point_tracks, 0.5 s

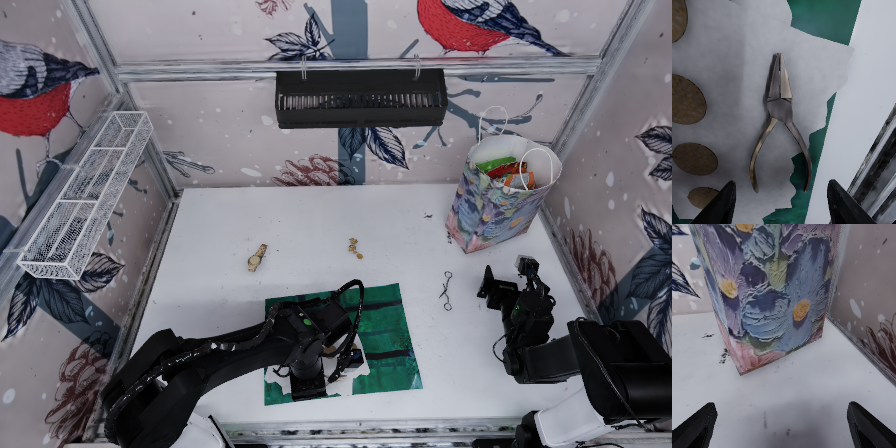R 406 118 909, 21 -61 76, 98 16 -14, 93. L -59 333 828, 1 64 77, 18 75 -63, 64. Camera 886, -1 -64 -77
0: (516.4, 314.7, 0.818)
1: (484.1, 270.2, 0.917)
2: (534.2, 278.6, 0.901)
10: (304.4, 358.9, 0.736)
11: (311.1, 400.4, 0.802)
12: (305.7, 360.6, 0.855)

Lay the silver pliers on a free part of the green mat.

10: (303.5, 361.6, 0.749)
11: (310.3, 402.3, 0.814)
12: (305.3, 363.3, 0.867)
